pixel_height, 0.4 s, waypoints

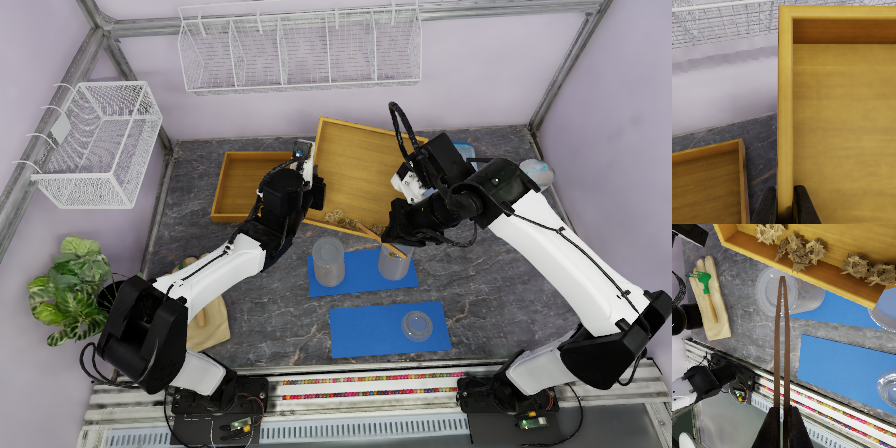R 82 614 356, -54 83 12, 84 53 11, 8. L -69 650 551, 23 26 94, 97 6 -25, 8. Camera 888, -2 85 53, 100 2 0

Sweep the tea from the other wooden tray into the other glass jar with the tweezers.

R388238273500500500492 L311169241502499500492
